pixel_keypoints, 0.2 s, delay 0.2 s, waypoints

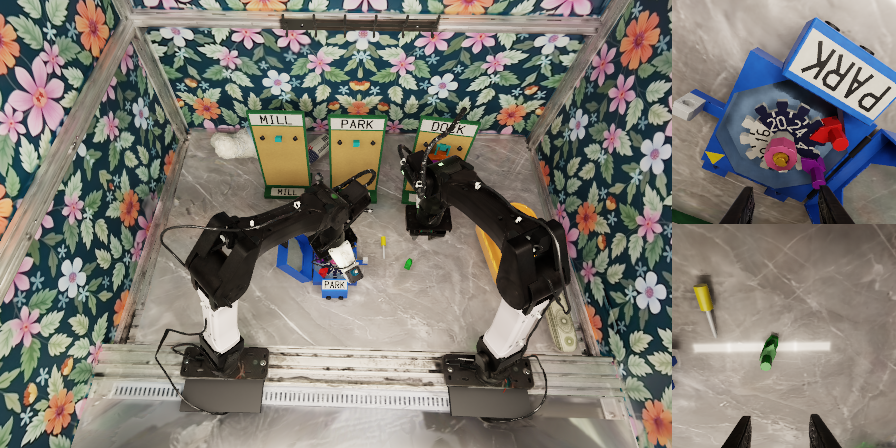R 213 30 977, 2 52 85, 100 2 -4, 35. L -5 76 994, 4 48 87, -88 44 -20, 36. Camera 990, 0 -51 -86

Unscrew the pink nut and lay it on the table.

R594478500576518500595519500 L499504506490546504508536503
